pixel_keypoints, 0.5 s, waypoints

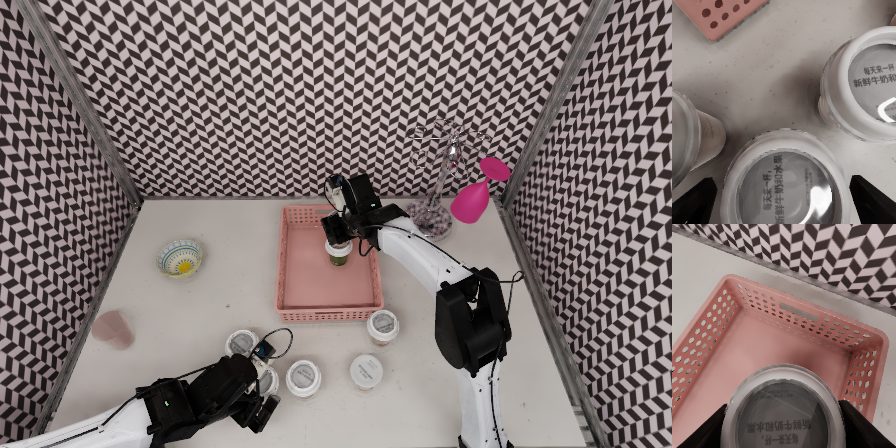R 11 -1 952, -32 1 95, 89 -35 30, 73. L -160 333 796, 34 17 93, 79 49 -38, 92. Camera 884, 1 -65 -76

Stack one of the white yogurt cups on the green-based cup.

R522502506489511507520494504 L389760499446767495406711500
